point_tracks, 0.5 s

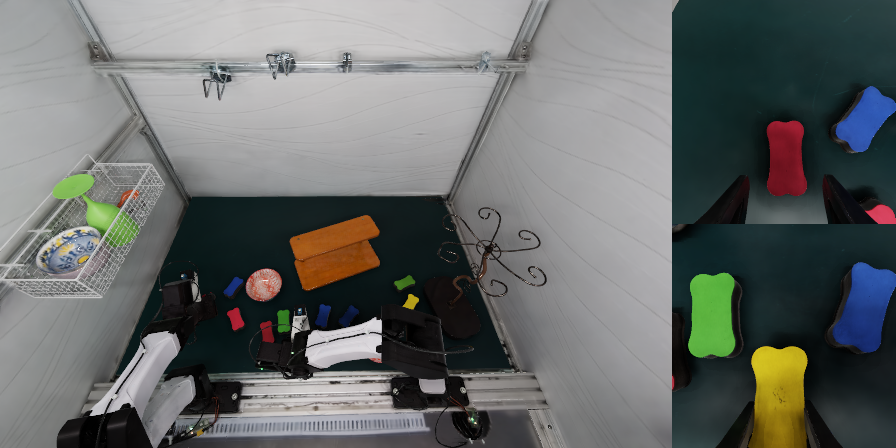R -99 345 807, -11 15 98, 99 -4 11, 30. L -413 246 857, -18 2 98, 96 -22 18, 53. Camera 879, 1 -64 -76
0: (301.3, 354.9, 0.690)
1: (293.4, 342.8, 0.805)
2: (310.5, 341.3, 0.810)
10: (189.8, 315.0, 0.739)
11: (215.0, 300.2, 0.864)
12: (190.6, 306.7, 0.851)

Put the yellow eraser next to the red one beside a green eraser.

0: (304.7, 357.0, 0.693)
1: (300.2, 344.5, 0.810)
2: (312.9, 343.0, 0.813)
10: (189.8, 315.0, 0.739)
11: (215.0, 300.3, 0.864)
12: (190.6, 306.7, 0.851)
